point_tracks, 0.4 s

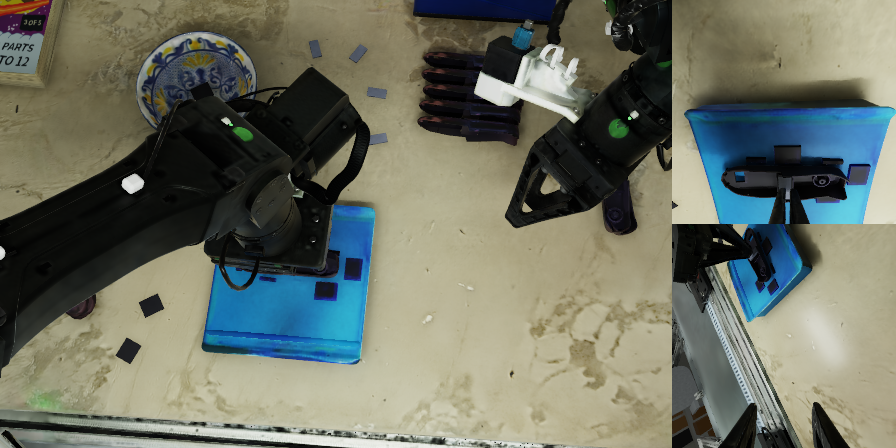R 163 -18 757, -53 56 64, 53 -36 76, 39. L -47 26 839, 12 30 95, 98 10 -15, 0. Camera 860, -4 -31 -95
0: (637.4, 111.1, 0.681)
1: (517.4, 215.5, 0.735)
2: (543.5, 191.1, 0.780)
10: (260.3, 211.9, 0.725)
11: (296.2, 253.5, 0.838)
12: (275.2, 251.2, 0.841)

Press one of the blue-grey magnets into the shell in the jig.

0: (637.4, 111.2, 0.681)
1: (517.7, 215.3, 0.735)
2: (543.3, 191.4, 0.779)
10: (261.3, 213.3, 0.730)
11: (296.1, 255.4, 0.842)
12: (275.1, 253.1, 0.845)
